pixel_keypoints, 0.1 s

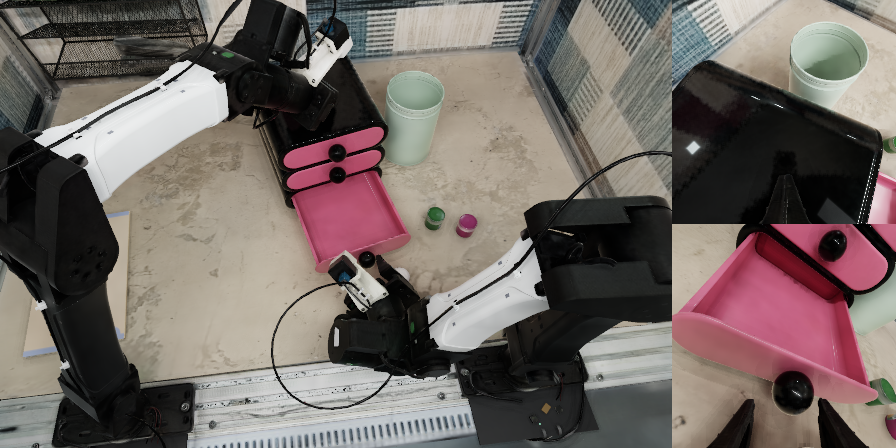R 57 80 739, -19 -56 80, 74 -62 -25, 48. L -13 -200 715, 51 -10 85, 70 62 -35, 0. Camera 714, 0 -51 -86

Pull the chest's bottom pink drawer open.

R556654488521590490554553486 L448317521493346523484337523
